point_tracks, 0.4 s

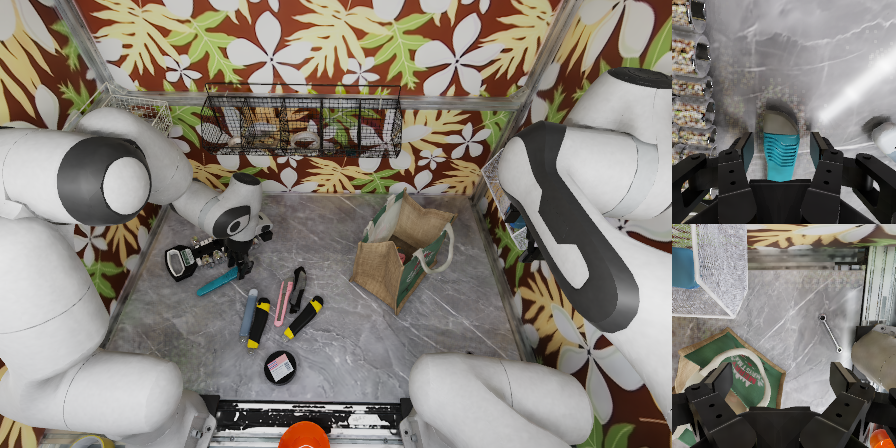R 353 29 633, 1 60 80, -1 80 -60, 85. L -307 138 998, -26 77 59, 64 59 -49, 50. Camera 887, 1 -63 -77
0: (548.9, 197.8, 0.537)
1: (509.0, 217.5, 0.664)
2: (526.3, 262.2, 0.601)
10: (239.5, 240.3, 0.927)
11: (241.7, 276.7, 0.981)
12: (230.5, 261.8, 1.015)

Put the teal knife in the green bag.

0: (548.9, 197.8, 0.537)
1: (509.0, 217.4, 0.664)
2: (526.3, 262.2, 0.601)
10: (239.5, 240.7, 0.929)
11: (241.6, 276.9, 0.983)
12: (230.5, 262.0, 1.017)
